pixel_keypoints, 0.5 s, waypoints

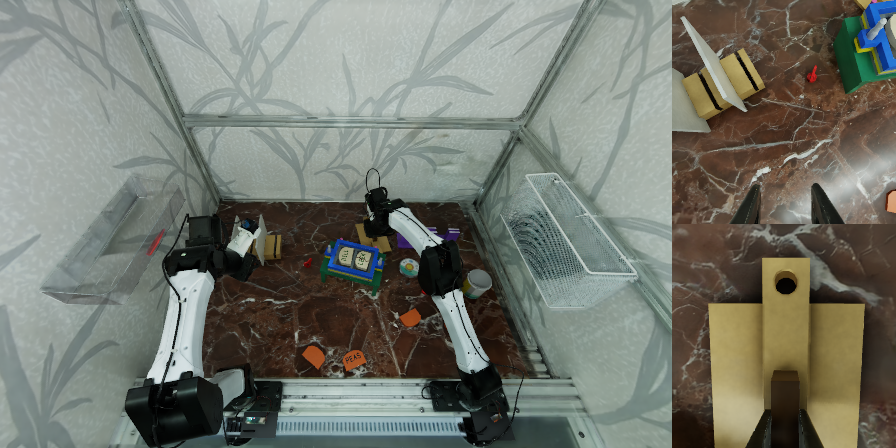R 149 36 1075, -7 32 94, 98 -13 12, 16. L -236 106 760, 25 13 96, 90 35 -28, 32. Camera 886, 1 -64 -77

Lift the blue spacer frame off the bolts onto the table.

R546489467532507469545504472 L428540549455564528448549533
